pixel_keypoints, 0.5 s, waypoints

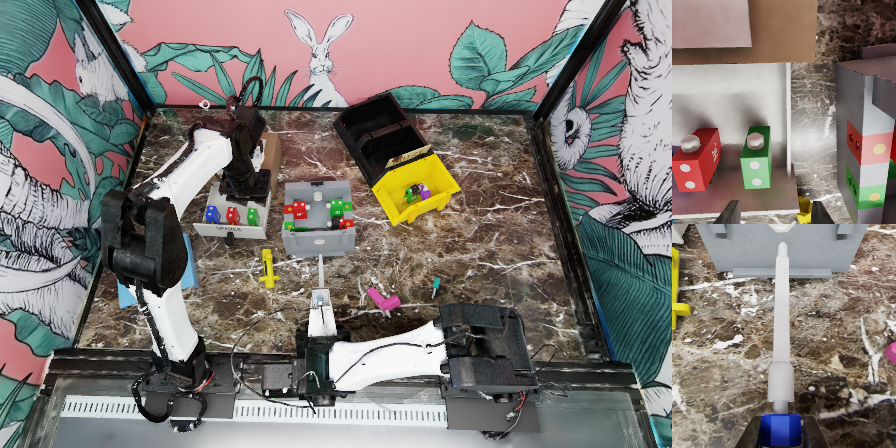R -27 195 805, -4 -36 93, 100 -5 3, 21. L -188 -51 895, 4 44 90, 99 7 -8, 40. Camera 875, 0 -47 -88

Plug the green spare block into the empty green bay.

R488699500482640500492640499 L401427501427474501398472498
